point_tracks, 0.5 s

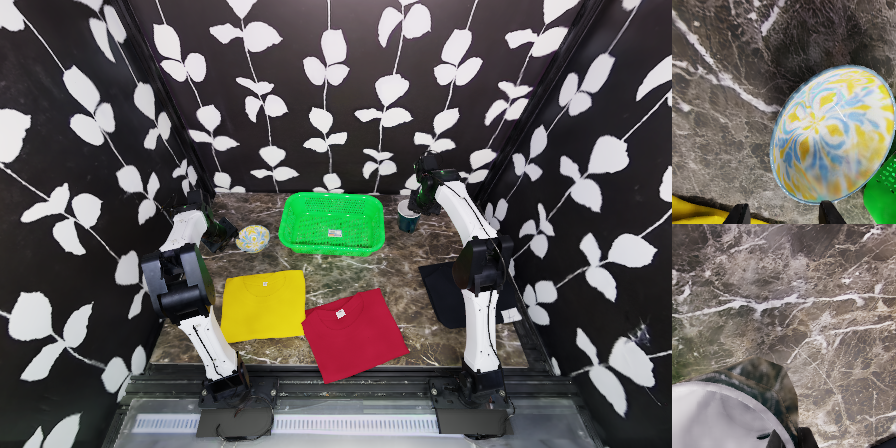R 295 -48 968, 12 26 96, 96 23 -18, 8. L -349 59 939, 15 32 94, 66 -74 14, 35. Camera 880, 1 -63 -77
0: (427.4, 198.1, 0.853)
1: (416.7, 209.3, 0.971)
2: (424.9, 211.1, 0.966)
10: (212.4, 231.3, 0.827)
11: (238.3, 235.5, 0.943)
12: (226.6, 247.8, 0.935)

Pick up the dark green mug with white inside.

0: (426.2, 199.3, 0.862)
1: (416.7, 211.1, 0.978)
2: (422.5, 212.3, 0.974)
10: (212.4, 231.3, 0.827)
11: (238.4, 235.4, 0.943)
12: (226.5, 247.9, 0.935)
